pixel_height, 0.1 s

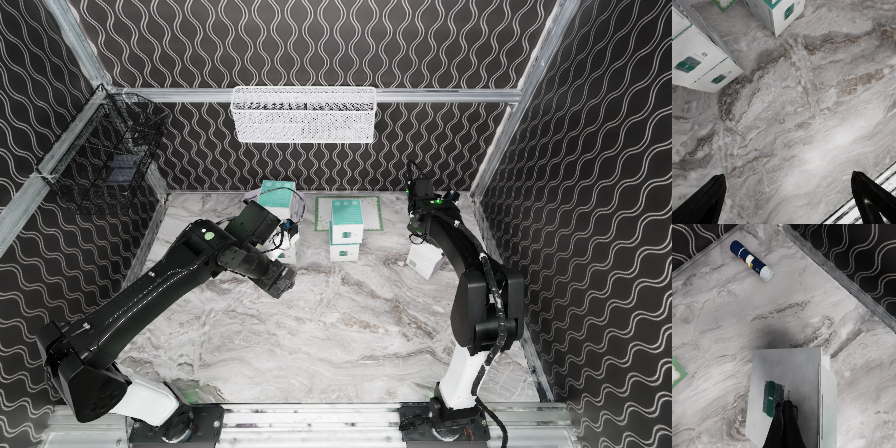R 282 736 566, 41 80 43, 73 -1 -68, 0. L -134 661 390, 26 91 32, 78 0 -63, 92. Camera 895, 1 78 63, 100 -1 0

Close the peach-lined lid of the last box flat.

R437241133505499499500 L275273234500500500501
